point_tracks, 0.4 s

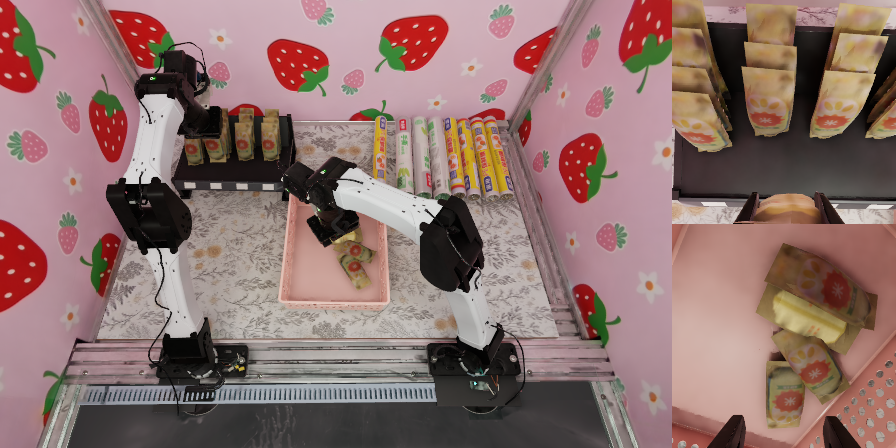R 0 26 890, 8 40 91, 85 -51 15, 48. L -313 -229 929, 3 9 100, 100 0 -3, 32. Camera 889, -1 -51 -86
0: (331.6, 213.6, 0.781)
1: (323.9, 242.0, 0.885)
2: (347.9, 227.4, 0.895)
10: (191.5, 114.6, 0.810)
11: (221.7, 132.9, 0.928)
12: (201.3, 133.1, 0.930)

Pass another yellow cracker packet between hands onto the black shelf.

0: (337.1, 217.0, 0.799)
1: (333.2, 253.6, 0.889)
2: (357.2, 240.3, 0.900)
10: (193.7, 119.5, 0.848)
11: (221.0, 137.7, 0.967)
12: (202.0, 137.0, 0.968)
